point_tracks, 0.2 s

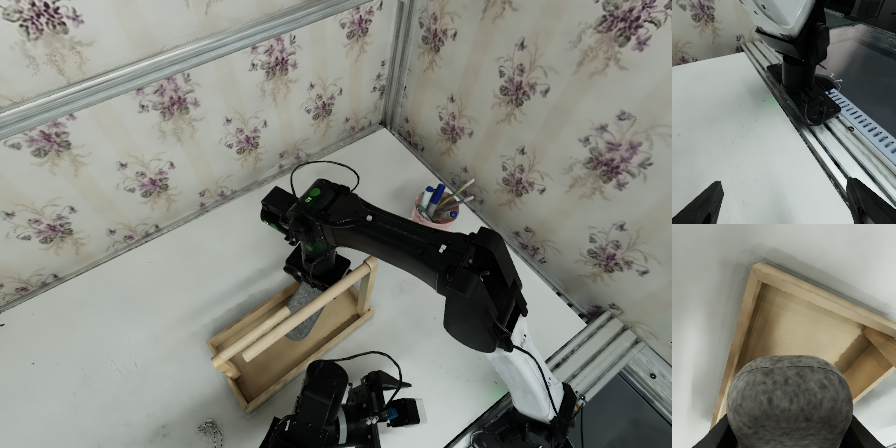R -37 123 715, -6 62 78, 87 41 -26, 65. L 118 311 583, 91 11 39, 12 84 -54, 90. Camera 758, 0 -53 -85
0: (318.4, 252.1, 0.621)
1: (298.8, 276.7, 0.726)
2: (336.1, 296.5, 0.704)
10: (342.0, 425.3, 0.536)
11: (418.3, 458.2, 0.554)
12: (402.2, 381.0, 0.613)

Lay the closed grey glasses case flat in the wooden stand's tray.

0: (319.9, 260.0, 0.635)
1: (302.9, 284.3, 0.739)
2: (334.7, 301.4, 0.719)
10: (342.0, 425.4, 0.536)
11: (418.3, 458.3, 0.554)
12: (402.3, 381.1, 0.613)
